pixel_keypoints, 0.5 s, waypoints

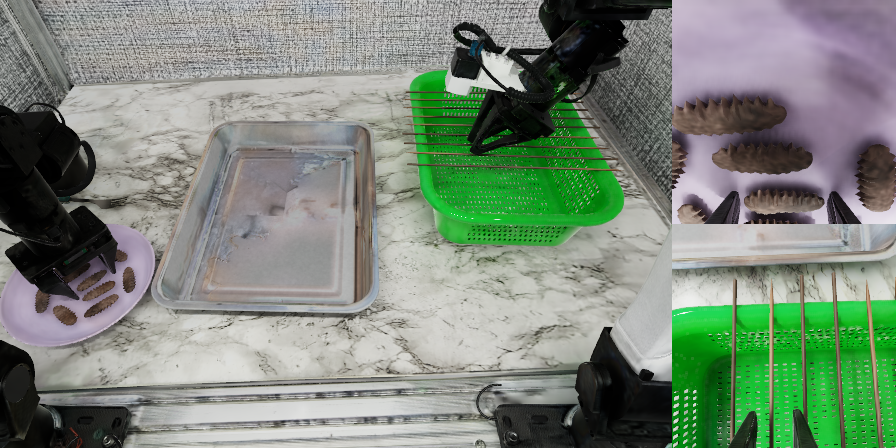R 204 -118 598, -52 52 67, 10 -74 66, 19. L -344 77 585, 2 66 75, 65 -58 50, 51. Camera 500, -2 -66 -75

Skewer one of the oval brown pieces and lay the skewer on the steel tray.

R707310534639410532637388526 L209497500278560498234605502
